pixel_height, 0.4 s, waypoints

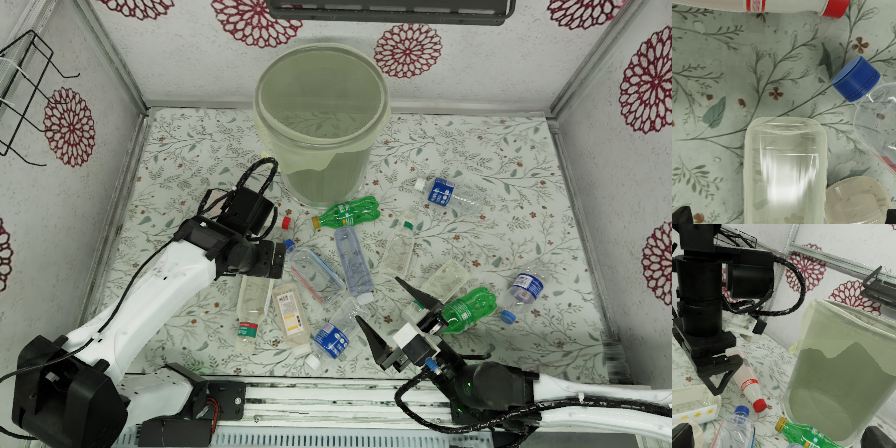R 84 608 161, -69 -11 72, 70 -35 62, 83. L -153 751 284, 4 96 26, 99 -1 -11, 94. Camera 860, 2 90 44, 100 -2 0

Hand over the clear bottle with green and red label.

R383303253500500500499 L259256093505500497493
